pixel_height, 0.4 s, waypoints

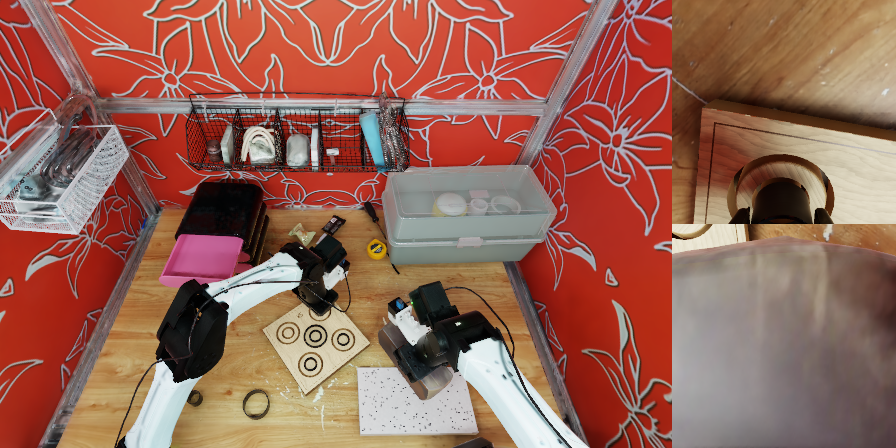R 164 753 278, -13 97 21, 85 0 53, 65. L -46 829 441, 11 99 12, 74 0 -67, 29. Camera 877, 0 75 66, 100 1 0

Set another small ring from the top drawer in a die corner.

R415357124500500500459 L320307041499500501494
